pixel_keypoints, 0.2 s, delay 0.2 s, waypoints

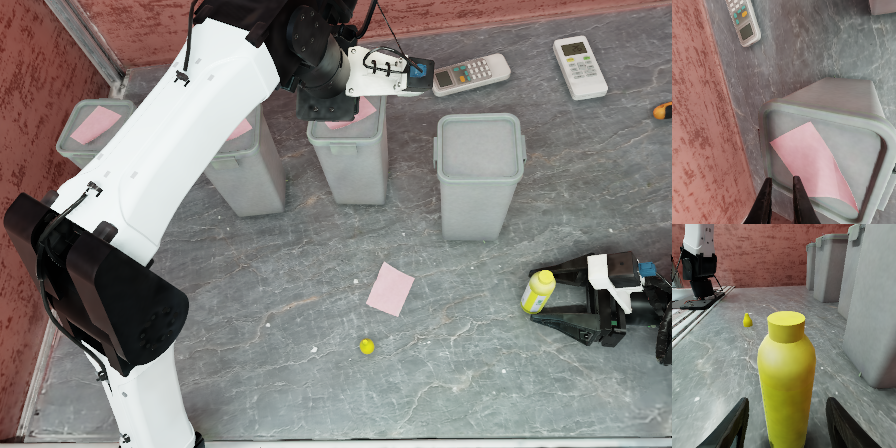R 267 94 659, -96 -4 28, 17 -88 45, 56. L 9 -169 641, 22 -4 97, -5 100 5, 13. Camera 697, -16 -46 -87

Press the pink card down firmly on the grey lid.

R807619499704652498703565502 L488287539508348531510306533
